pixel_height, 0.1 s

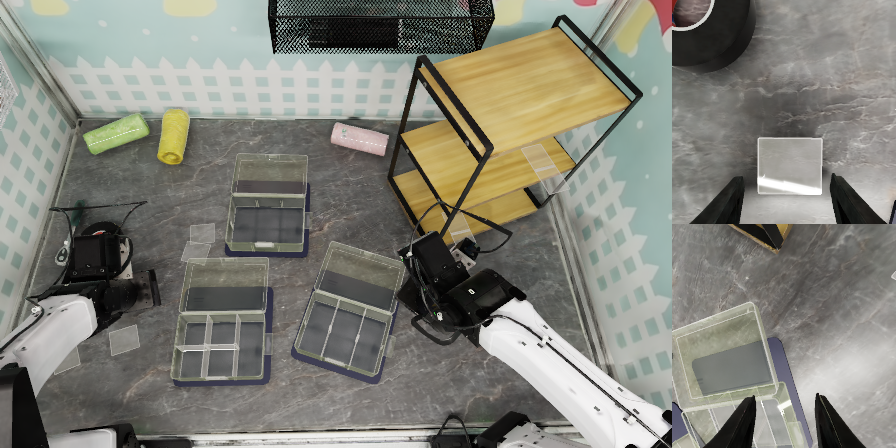R 180 747 259, -2 93 36, 80 24 -55, 43. L -353 839 295, -10 91 39, 97 0 24, 63. Camera 863, 4 88 47, 100 -4 0

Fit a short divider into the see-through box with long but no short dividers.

R420298116500500500499 L138289018504501500501
